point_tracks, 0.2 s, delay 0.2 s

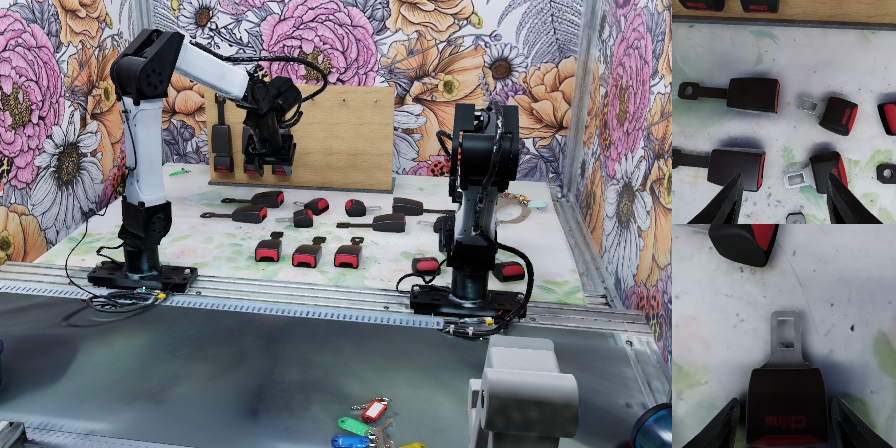R 265 59 1389, 6 54 84, 100 3 -9, 67. L -139 -122 1551, 9 58 81, 99 3 -13, 59. Camera 595, 0 -93 -38
0: (471.0, 221.3, 1.288)
1: (443.3, 252.2, 1.393)
2: (486.3, 253.6, 1.385)
10: (266.2, 134.7, 1.454)
11: (292.2, 171.0, 1.546)
12: (258.4, 170.4, 1.556)

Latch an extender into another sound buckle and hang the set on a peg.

0: (471.6, 220.9, 1.288)
1: (443.0, 249.6, 1.396)
2: (486.4, 250.7, 1.389)
10: (267.5, 151.8, 1.400)
11: (288.7, 206.6, 1.441)
12: (251.5, 206.0, 1.447)
